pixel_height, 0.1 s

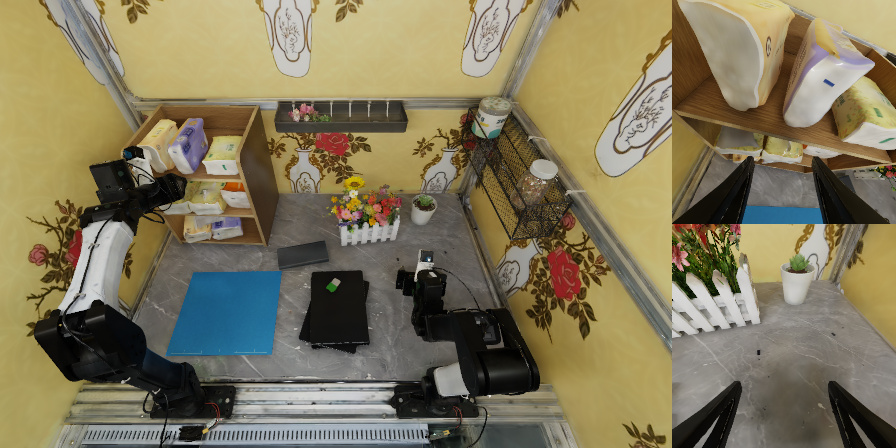R 246 812 481, 12 44 89, 99 -1 -12, 89. L -446 547 595, 7 46 88, 96 -28 7, 59. Camera 882, -1 77 64, 100 1 0

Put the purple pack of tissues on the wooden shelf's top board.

R418271070 L168184350516492474501
